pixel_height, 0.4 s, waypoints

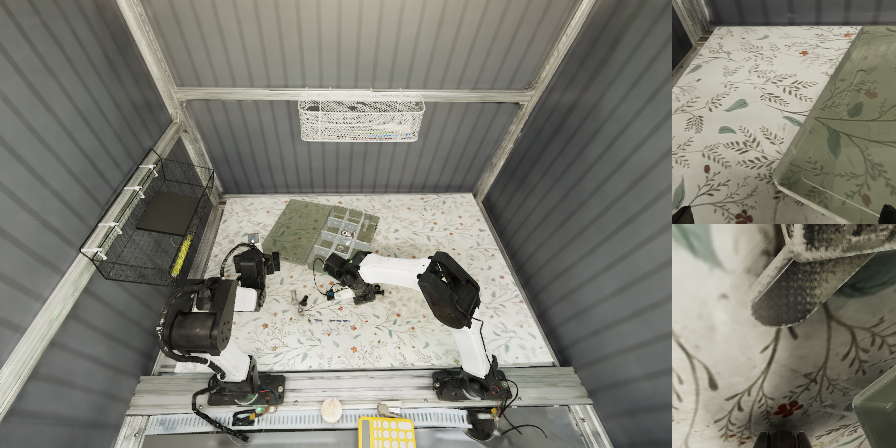R 101 860 413, 24 93 27, -20 -22 95, 13. L -265 797 523, -20 42 89, 98 9 18, 94. Camera 877, 0 77 64, 100 0 0

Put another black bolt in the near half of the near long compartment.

R365283072503536518487 L258253081500500500500
